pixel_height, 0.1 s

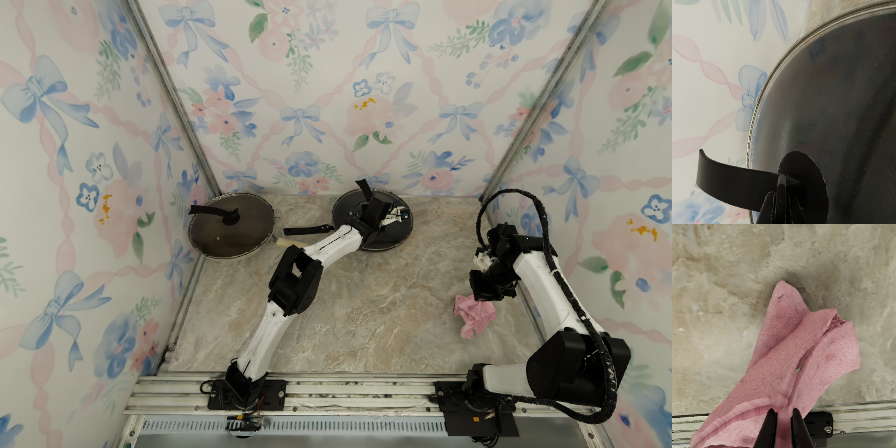R 413 735 337, 0 100 -1, 99 0 -12, 9. L 151 736 663, 23 50 83, 20 81 -54, 6. Camera 882, 1 77 63, 100 -1 0

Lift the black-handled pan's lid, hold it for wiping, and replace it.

R480298152501500500491 L377205176505500497494
